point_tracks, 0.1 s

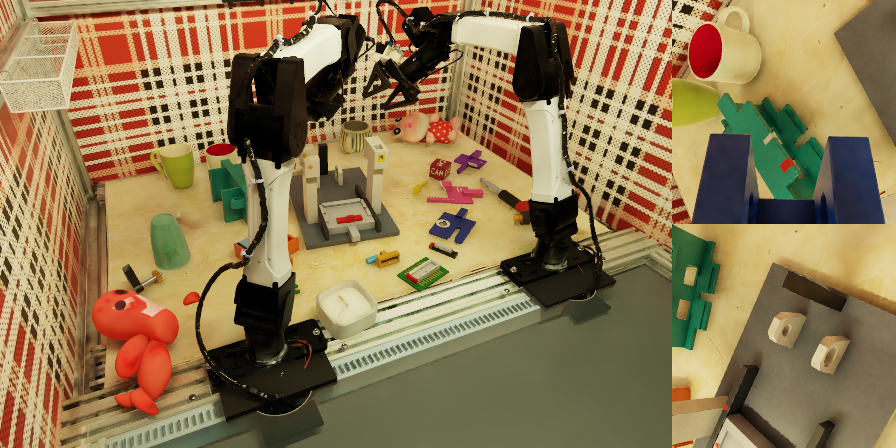R 103 -305 1128, -71 53 45, 59 11 80, 92. L -70 -237 983, -42 27 87, 76 63 17, 24. Camera 640, 0 -82 -58
0: (417.0, 66.0, 1.073)
1: (365.9, 91.9, 1.083)
2: (389.4, 106.9, 1.172)
10: (325.4, 83.4, 0.878)
11: (311.0, 120.1, 0.986)
12: (295.2, 106.4, 0.979)

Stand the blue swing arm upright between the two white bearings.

0: (416.4, 65.9, 1.074)
1: (365.4, 91.9, 1.083)
2: (388.8, 106.8, 1.173)
10: (336.4, 70.6, 0.896)
11: (318.0, 97.0, 1.008)
12: (310.4, 91.8, 1.002)
